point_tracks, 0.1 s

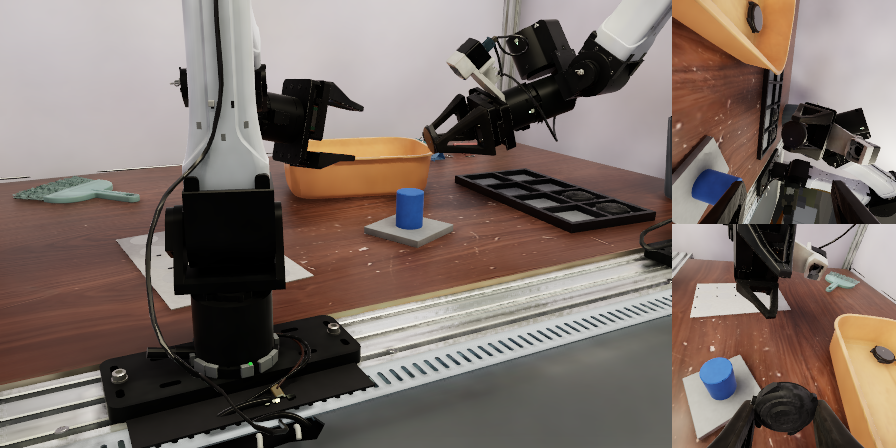R 141 -118 853, -93 37 -5, -22 -43 88, 39. L 15 -120 806, 79 6 60, 16 -98 -11, 59. Camera 266, 0 -95 -32
0: (516.9, 107.9, 0.860)
1: (445.7, 145.4, 0.828)
2: (430.2, 132.4, 0.879)
10: (268.6, 116.8, 0.733)
11: (352.5, 101.5, 0.801)
12: (342.8, 161.8, 0.810)

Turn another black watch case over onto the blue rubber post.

0: (505.1, 94.6, 0.853)
1: (430.8, 117.7, 0.813)
2: (416.7, 102.1, 0.853)
10: (280.9, 105.7, 0.736)
11: (367.0, 73.4, 0.785)
12: (363.2, 136.2, 0.807)
